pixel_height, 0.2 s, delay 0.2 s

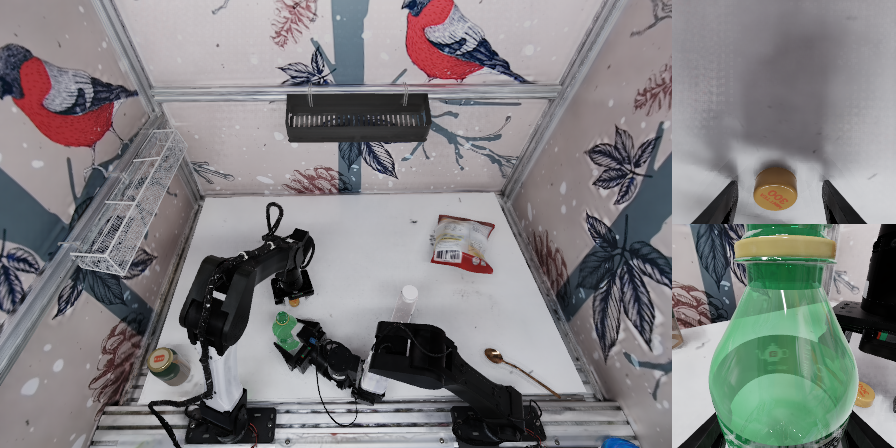R -128 836 326, -81 2 59, 59 -1 81, 77. L -124 868 443, 0 100 0, 95 0 31, 61. Camera 888, 0 77 64, 100 0 0

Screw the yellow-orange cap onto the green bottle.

R288334051500500500436 L294301013498500500439
